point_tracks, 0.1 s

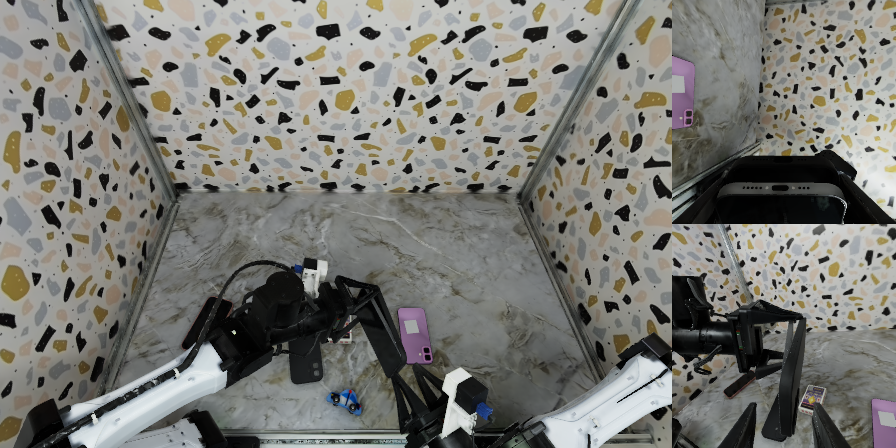R 114 239 583, -46 -68 57, 85 -15 51, 39. L 52 145 686, 88 -12 46, 26 -70 -66, 74. Camera 889, 1 -65 -76
0: (458.4, 456.7, 0.515)
1: (394.2, 383.9, 0.568)
2: (422.7, 370.4, 0.598)
10: (304.3, 318.5, 0.630)
11: (372.6, 288.1, 0.654)
12: (356.8, 316.9, 0.717)

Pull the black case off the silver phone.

0: (458.4, 456.6, 0.515)
1: (393.9, 384.0, 0.568)
2: (423.0, 370.2, 0.599)
10: (292.5, 308.1, 0.631)
11: (363.8, 292.1, 0.651)
12: (350.4, 313.9, 0.702)
